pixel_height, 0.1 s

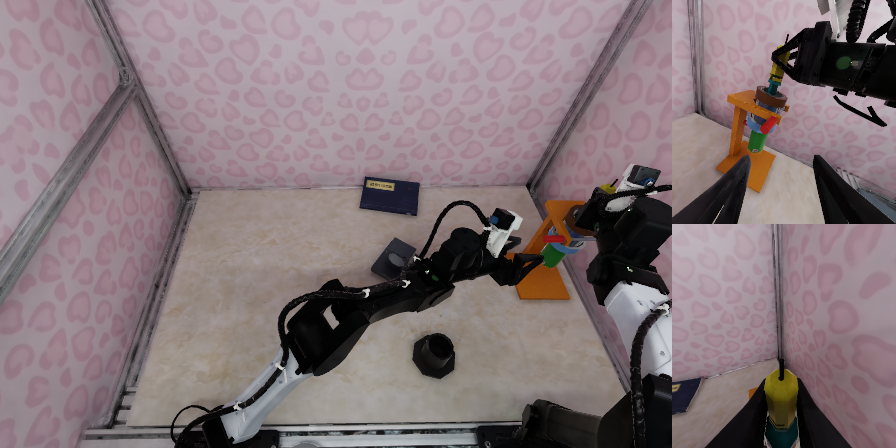R 548 538 513, 36 13 92, 93 1 -37, 27. L 398 629 438, 97 0 26, 25 -32 -91, 65. Camera 871, 0 78 63, 100 0 0

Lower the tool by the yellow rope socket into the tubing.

R606193337502500499473 L526251242500500500501
